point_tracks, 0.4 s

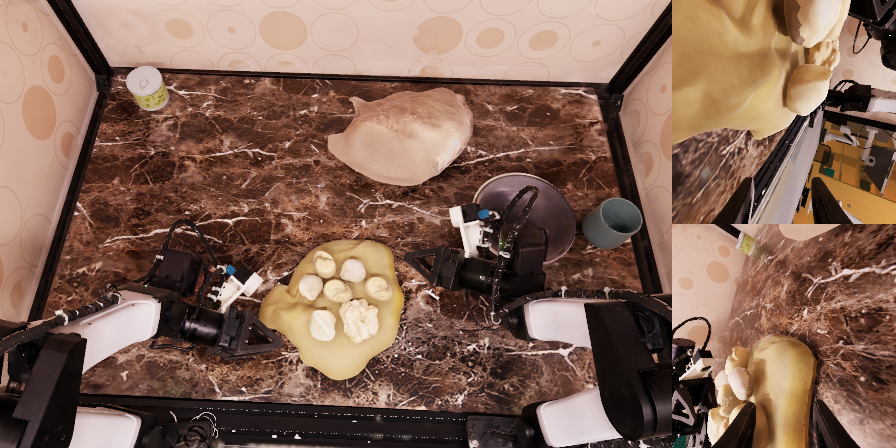R 145 60 853, -81 -22 54, 54 9 84, 44. L -109 197 791, 89 33 31, 42 -35 -84, 42. Camera 866, 0 -42 -91
0: (484.1, 277.4, 0.788)
1: (410.5, 257.5, 0.826)
2: (424.8, 258.6, 0.880)
10: (197.4, 325.0, 0.754)
11: (275.3, 341.4, 0.765)
12: (263.7, 346.8, 0.818)

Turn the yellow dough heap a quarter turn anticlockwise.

0: (484.1, 277.6, 0.788)
1: (410.7, 257.6, 0.827)
2: (424.6, 258.7, 0.879)
10: (197.5, 325.2, 0.754)
11: (275.4, 341.6, 0.765)
12: (263.8, 347.0, 0.817)
